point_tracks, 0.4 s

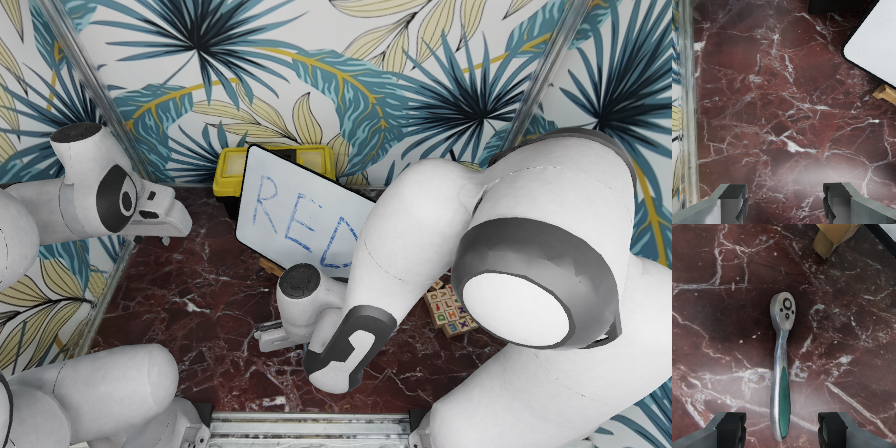R -66 267 799, -2 62 79, 97 -18 17, 40. L -399 33 753, -2 61 79, 100 3 0, 44. Camera 882, 2 -62 -79
0: (304.4, 319.8, 0.705)
1: (293.9, 343.9, 0.794)
2: (319.6, 337.8, 0.804)
10: (125.1, 202.4, 0.659)
11: (165.2, 239.9, 0.753)
12: (135.6, 239.0, 0.753)

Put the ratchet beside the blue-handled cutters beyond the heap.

0: (303.8, 330.5, 0.765)
1: (294.2, 352.1, 0.854)
2: (318.6, 345.7, 0.865)
